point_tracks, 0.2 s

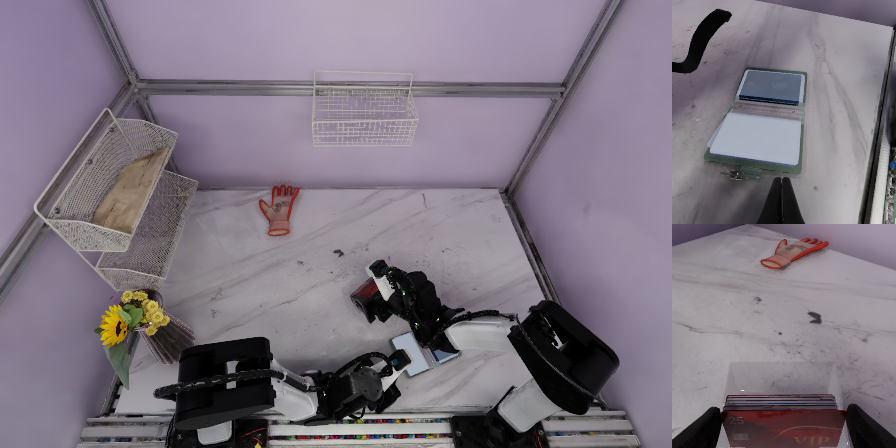R 86 167 903, -61 -20 77, 72 -53 44, 85. L 142 341 801, 75 -4 66, 50 68 -53, 0. Camera 889, 1 -63 -78
0: (404.4, 305.6, 0.811)
1: (355.0, 300.8, 0.880)
2: (382.5, 276.2, 0.926)
10: (361.2, 390.7, 0.722)
11: (400.4, 376.2, 0.796)
12: (395.2, 368.3, 0.806)

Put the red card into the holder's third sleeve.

0: (405.1, 304.7, 0.805)
1: (355.9, 298.8, 0.875)
2: (382.3, 275.2, 0.919)
